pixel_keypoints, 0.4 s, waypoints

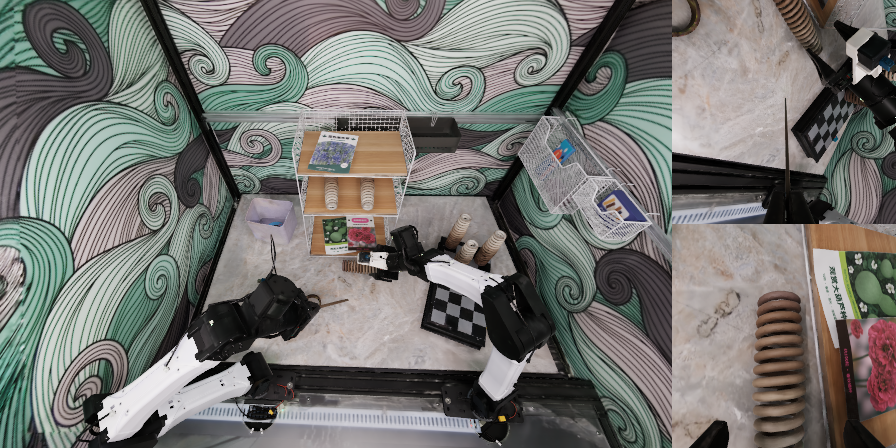R 124 135 920, -54 18 82, 11 -96 27, 65. L -52 206 667, 58 10 81, 55 -78 -30, 3. Camera 897, -2 -62 -79

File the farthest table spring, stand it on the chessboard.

R561558504535584499537541505 L442639500480623502478629499
